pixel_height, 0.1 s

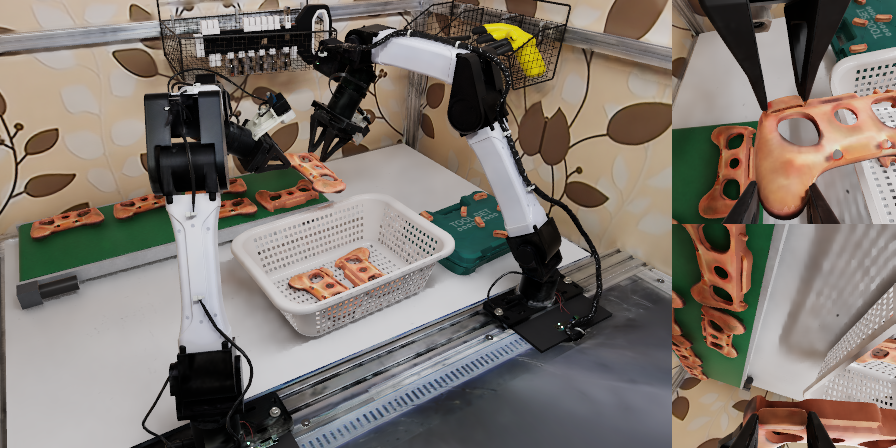R -38 436 999, -47 86 -19, 68 22 -70, 30. L -112 435 959, 69 56 45, 44 17 -88, 28. Camera 634, 0 52 85, 100 1 0

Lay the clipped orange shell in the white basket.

R319152199500500500528 L281159199500500500472
